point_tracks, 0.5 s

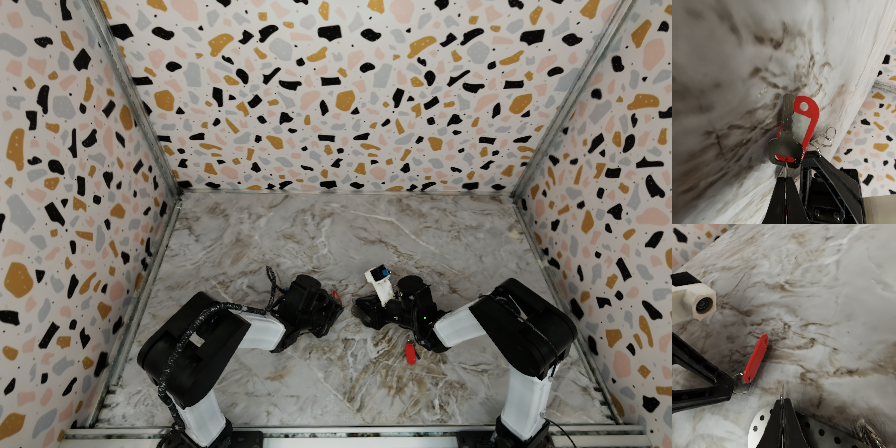R 64 205 941, -75 -6 66, 65 -28 71, 2. L 8 217 922, 61 4 79, 37 -90 -24, 2. Camera 875, 2 -64 -77
0: (399.9, 312.7, 0.861)
1: (357.8, 304.1, 0.933)
2: (362.8, 300.5, 0.949)
10: (307.9, 316.0, 0.826)
11: (340.7, 305.0, 0.919)
12: (337.4, 312.2, 0.924)

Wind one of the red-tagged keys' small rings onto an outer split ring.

0: (399.8, 312.6, 0.861)
1: (357.9, 303.9, 0.934)
2: (362.5, 300.5, 0.948)
10: (309.9, 310.4, 0.820)
11: (344.4, 296.4, 0.908)
12: (341.7, 302.7, 0.915)
